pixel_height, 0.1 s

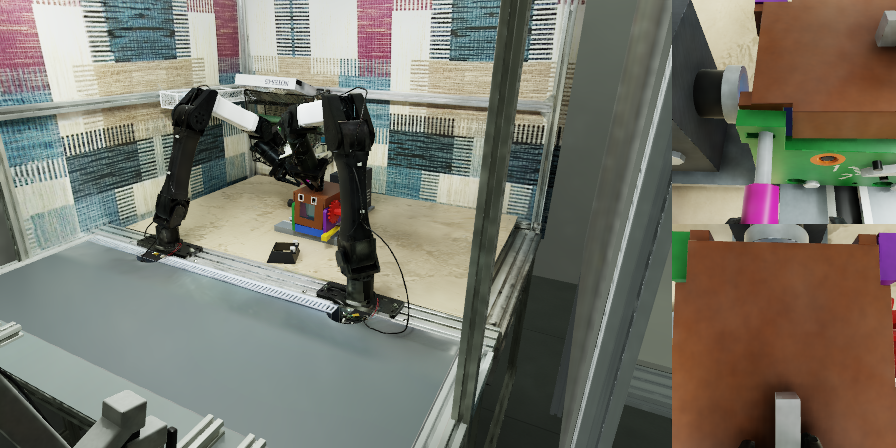R -57 416 1330, 25 87 43, 87 0 -50, 24. L -113 440 1462, 73 55 -41, -49 -1 -87, 38. Camera 576, 0 37 93, 100 0 0

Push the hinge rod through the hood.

R316186160500500500501 L302181135498502496486
